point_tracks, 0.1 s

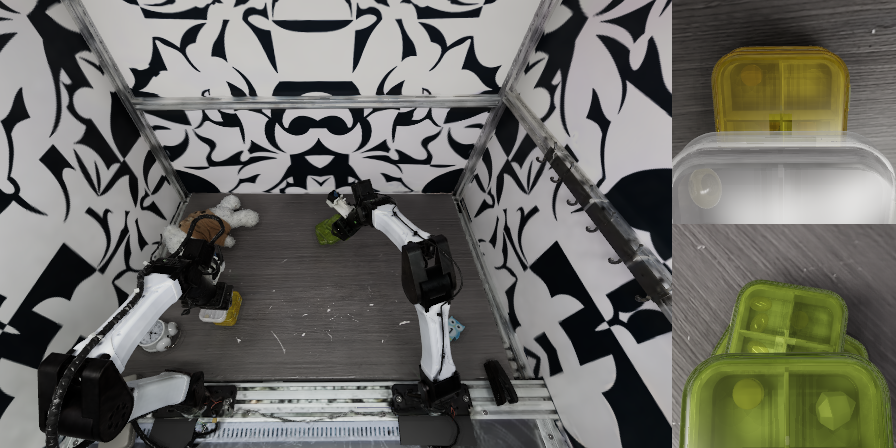R 18 7 1000, -45 21 86, 65 -58 49, 71. L -339 221 823, 0 50 87, 100 6 -3, 71. Camera 893, 0 -62 -78
0: (359.7, 217.8, 0.896)
1: (332.7, 233.9, 0.978)
2: (349.7, 218.3, 1.022)
10: (198.8, 289.4, 0.719)
11: (231.9, 303.4, 0.822)
12: (200.2, 301.3, 0.825)

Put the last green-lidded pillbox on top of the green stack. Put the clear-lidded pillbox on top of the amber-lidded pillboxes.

0: (355.8, 220.0, 0.894)
1: (330.1, 233.8, 0.983)
2: (348.1, 220.2, 1.021)
10: (199.6, 288.9, 0.724)
11: (231.6, 302.6, 0.827)
12: (201.8, 300.7, 0.830)
